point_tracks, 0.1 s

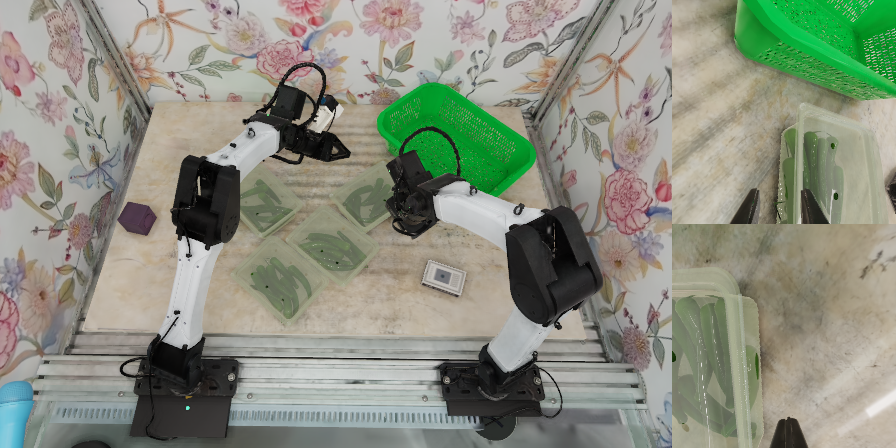R 156 -13 956, -5 14 99, 57 81 -9, 2. L 16 -175 1009, 80 16 58, 54 25 -80, 24. Camera 885, 1 -51 -86
0: (415.3, 209.1, 0.837)
1: (400.3, 214.5, 0.957)
2: (405.8, 222.1, 0.955)
10: (301.4, 139.6, 0.939)
11: (347.6, 154.1, 0.991)
12: (337.8, 152.0, 1.027)

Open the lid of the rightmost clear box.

10: (302.8, 140.8, 0.940)
11: (349.4, 155.7, 0.989)
12: (339.9, 153.8, 1.026)
